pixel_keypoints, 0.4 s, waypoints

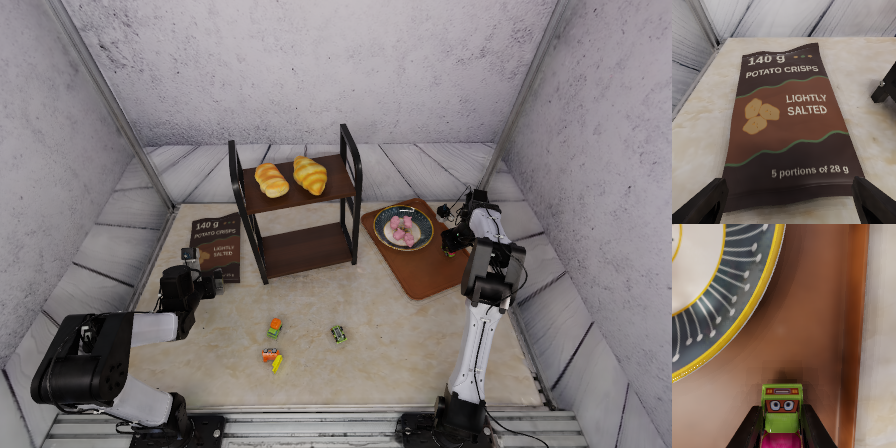R 374 73 1068, -9 41 91, 93 -29 23, 26. L -390 145 943, -11 -33 94, 99 -7 10, 87. Camera 886, -1 -66 -75

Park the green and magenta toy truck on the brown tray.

R627512502606535502615531501 L355607500
